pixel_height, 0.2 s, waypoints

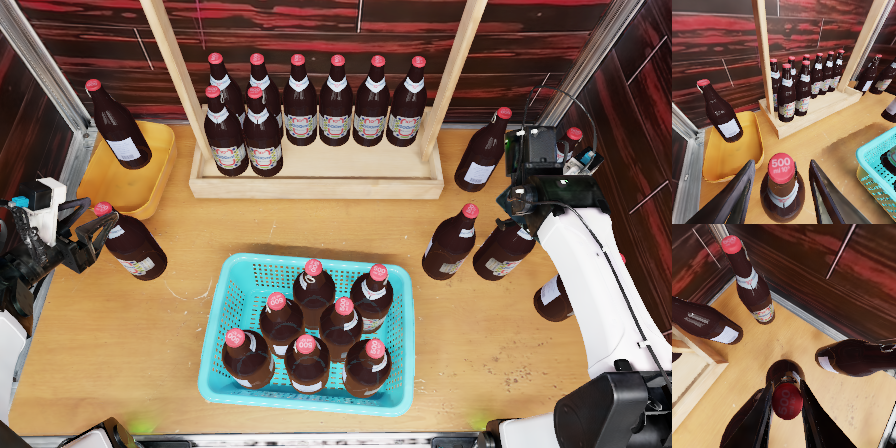R 364 636 378, 50 77 39, 60 1 -80, 28. L -366 631 361, 46 26 85, 88 -1 -48, 56. Camera 867, 3 88 48, 100 -3 0

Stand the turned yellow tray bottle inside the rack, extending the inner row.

R537215221500502499472 L104212221501500501501
